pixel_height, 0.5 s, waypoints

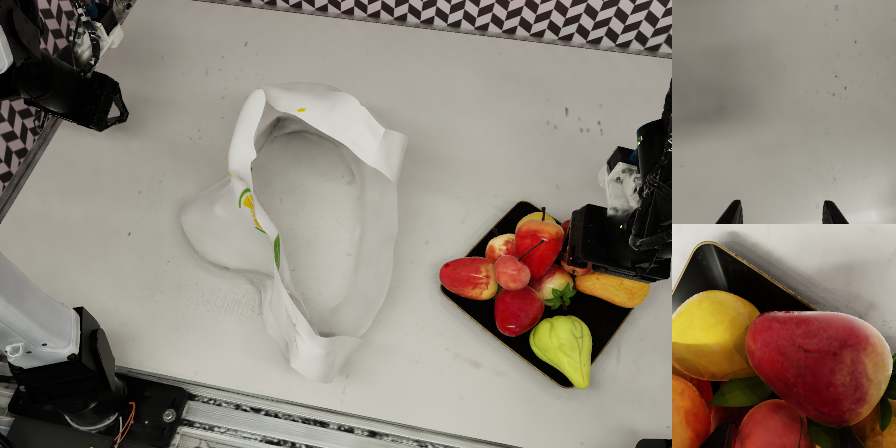R 300 622 348, -12 94 32, 97 17 -16, 50. L -314 570 548, 18 87 45, 93 0 -38, 40. Camera 690, -1 84 54, 100 1 0

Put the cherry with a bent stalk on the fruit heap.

R622260163509474486541 L107110120500500500501
